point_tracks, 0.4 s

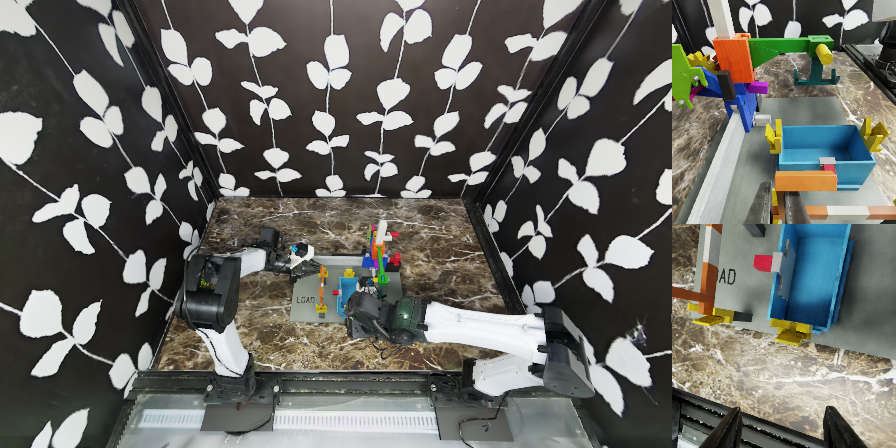R 58 272 751, -34 30 89, 94 8 33, 51. L -52 143 857, 96 17 20, -1 79 -62, 7. Camera 883, 1 -63 -77
0: (377.9, 323.8, 0.644)
1: (345.1, 323.0, 0.739)
2: (368.6, 322.0, 0.763)
10: (281.3, 263.9, 0.832)
11: (319.4, 273.3, 0.848)
12: (319.8, 265.6, 0.865)

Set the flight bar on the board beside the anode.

0: (377.8, 323.7, 0.644)
1: (345.0, 323.0, 0.739)
2: (368.7, 322.0, 0.763)
10: (281.8, 265.1, 0.840)
11: (319.6, 273.6, 0.858)
12: (319.9, 268.0, 0.870)
